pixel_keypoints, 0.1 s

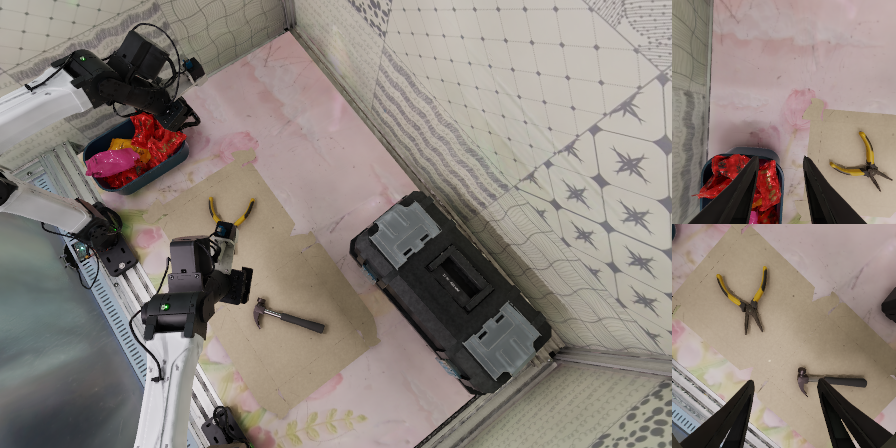R -217 102 778, 7 -11 99, 98 18 -6, 68. L -343 -256 868, 30 0 96, 65 73 -20, 48. Camera 938, 1 -26 -96

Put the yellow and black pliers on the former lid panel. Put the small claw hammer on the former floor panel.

R373598494375566495418579495 L315312500364352499345320501
